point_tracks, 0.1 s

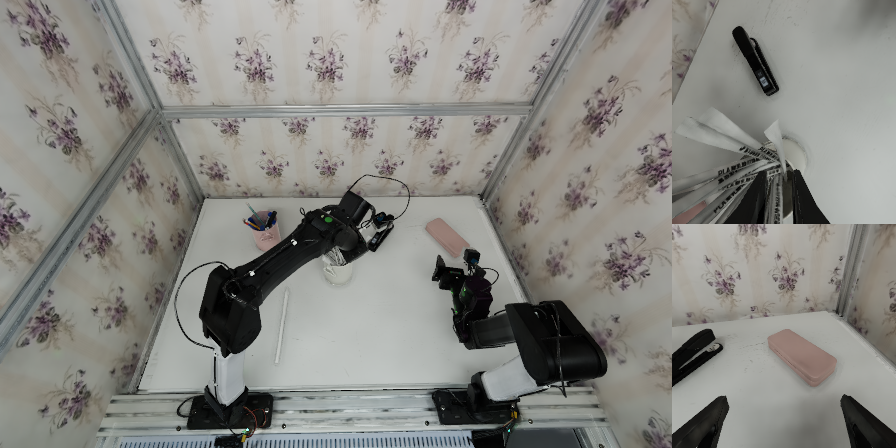R 356 112 900, 12 -64 76, 99 12 -5, 84. L 60 59 849, 34 22 92, 47 80 -36, 18. Camera 877, 0 -65 -76
0: (462.6, 293.6, 0.809)
1: (436.9, 258.9, 0.903)
2: (471.8, 263.3, 0.898)
10: (343.7, 237.6, 0.739)
11: (360.4, 250.5, 0.842)
12: (353.8, 239.4, 0.856)

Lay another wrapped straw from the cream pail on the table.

0: (462.6, 293.5, 0.809)
1: (436.9, 258.8, 0.903)
2: (471.8, 263.3, 0.898)
10: (347.8, 239.4, 0.767)
11: (363.4, 251.7, 0.871)
12: (357.0, 241.1, 0.884)
